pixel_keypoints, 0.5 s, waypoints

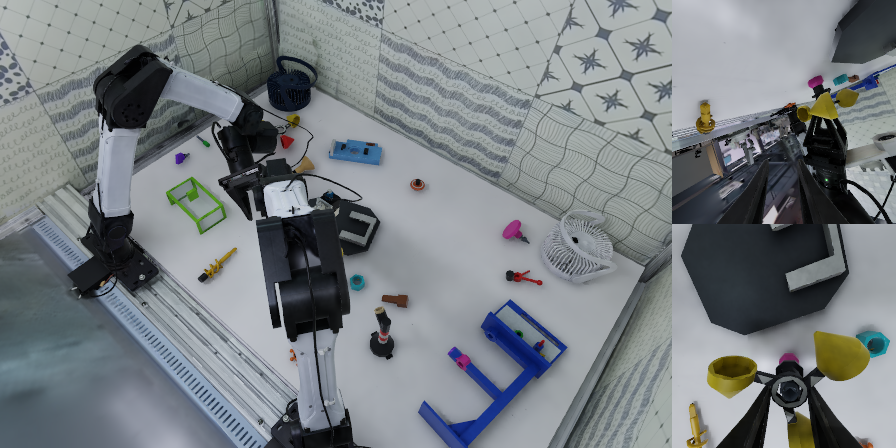R -61 60 958, 17 44 88, 75 52 -41, 35. L -171 -25 978, 31 94 -16, 93 -33 -18, 28. Camera 856, 0 -62 -79

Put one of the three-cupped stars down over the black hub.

R458509511468542502475549517 L405406500430478500412487499
